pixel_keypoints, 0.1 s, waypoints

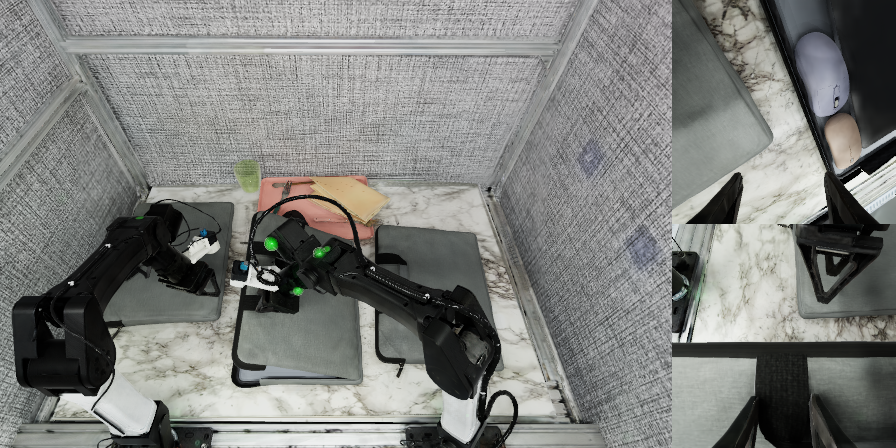R -158 164 784, -67 48 56, -3 -77 63, 35. L -309 155 864, 32 58 75, 89 9 -45, 58. Camera 887, 0 -63 -78

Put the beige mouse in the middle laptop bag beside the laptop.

R452594527427640547429614533 L345547530384594529366576530
